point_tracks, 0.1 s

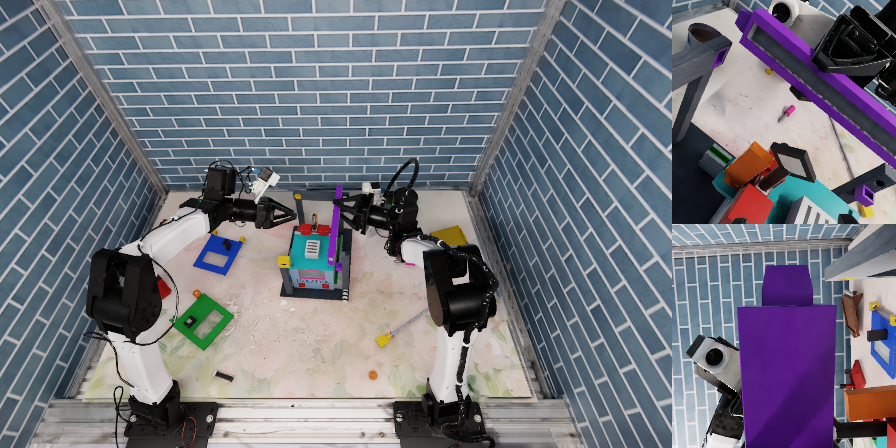R 6 -46 870, -94 -26 23, 1 65 76, 30. L -123 -26 857, 94 7 33, 30 27 -91, 43. Camera 875, -2 -63 -78
0: (381.8, 218.0, 0.842)
1: (338.2, 200.1, 0.850)
2: (338.3, 213.0, 0.889)
10: (242.5, 210.2, 0.818)
11: (291.6, 217.2, 0.829)
12: (287.6, 211.4, 0.886)

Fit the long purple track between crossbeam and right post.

0: (382.7, 225.6, 0.868)
1: (340.5, 212.2, 0.889)
2: (340.5, 217.2, 0.904)
10: (242.8, 210.5, 0.821)
11: (291.7, 217.6, 0.830)
12: (287.8, 211.8, 0.889)
